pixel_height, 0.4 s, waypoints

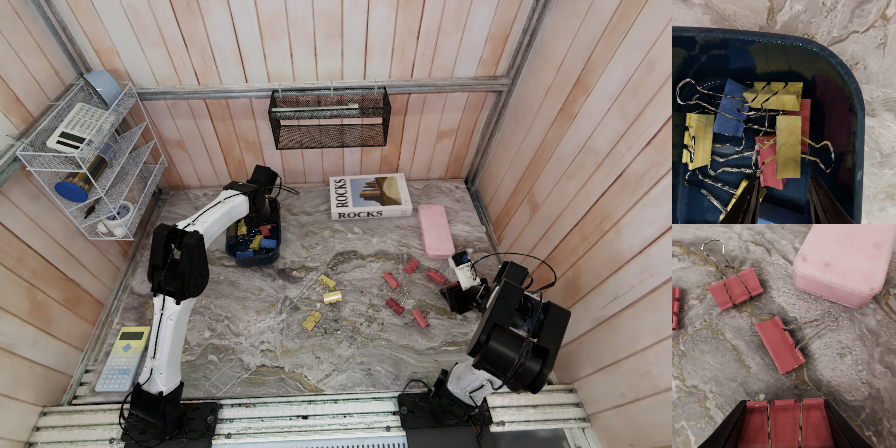R 306 825 443, -29 72 63, 92 3 38, 50. L -235 792 673, -7 89 45, 98 -3 20, 33. Camera 857, -1 77 64, 100 2 0

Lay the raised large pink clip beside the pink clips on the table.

R452289023503501498492 L267222046498500500499
